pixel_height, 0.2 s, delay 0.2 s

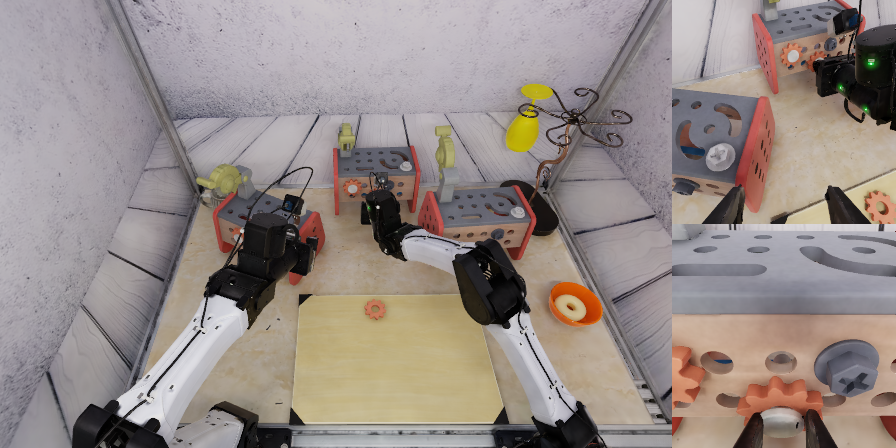R 103 758 734, -2 33 94, 100 3 1, 26. L -84 609 476, 29 50 81, 94 0 -34, 50. Camera 848, -2 76 65, 100 2 0

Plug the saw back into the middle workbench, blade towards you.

R385199090500502497484 L302239239500500500499
